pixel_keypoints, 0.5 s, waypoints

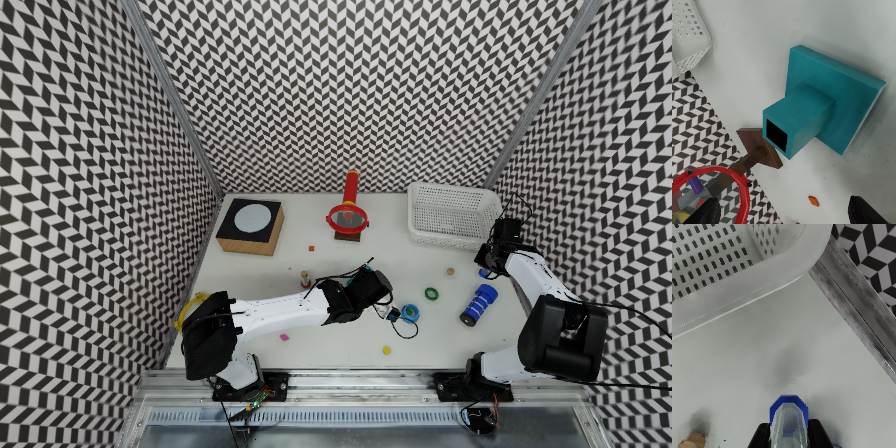R 499 125 886, 34 22 91, 81 42 -40, 22. L 83 176 799, 27 -7 96, -48 86 20, 75. Camera 881, 0 -62 -79

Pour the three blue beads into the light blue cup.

R623552417614562421621563433 L566650467543621468571604479
